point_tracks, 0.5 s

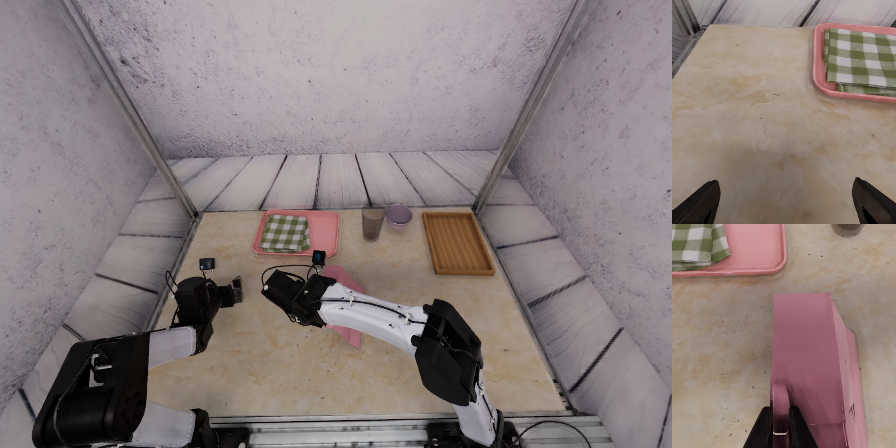R -40 182 750, 11 2 99, 99 8 -11, 8. L -339 173 835, -5 -33 94, 100 -8 3, 86. Camera 806, -2 -66 -75
0: (312.5, 302.5, 0.631)
1: (316.0, 290.5, 0.752)
2: (326.3, 291.6, 0.749)
10: (208.4, 305.4, 0.722)
11: (241.4, 279.9, 0.836)
12: (205.9, 282.8, 0.834)

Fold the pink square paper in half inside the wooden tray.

0: (361.4, 248.6, 0.601)
1: (356.8, 244.4, 0.721)
2: (364.5, 244.7, 0.720)
